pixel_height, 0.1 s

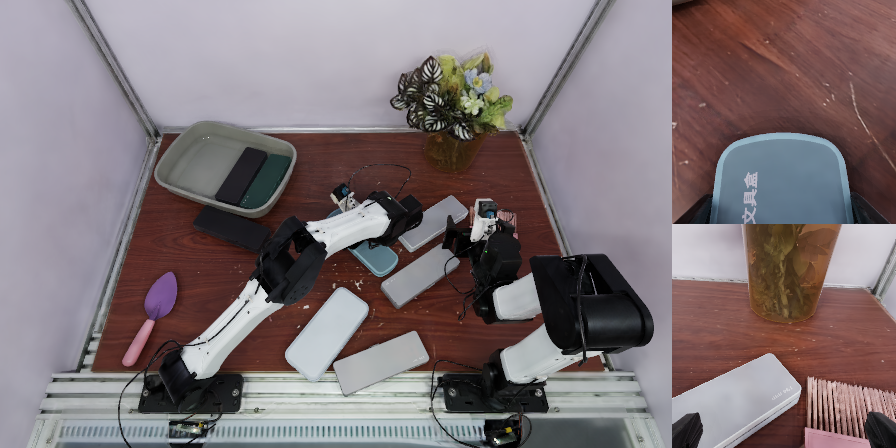R 316 747 473, 5 26 96, 100 -7 -3, 94. L 18 827 515, -48 68 55, 75 0 66, 74. Camera 846, 0 85 53, 100 0 0

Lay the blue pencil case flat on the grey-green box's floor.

R472221099 L340218063500500500482
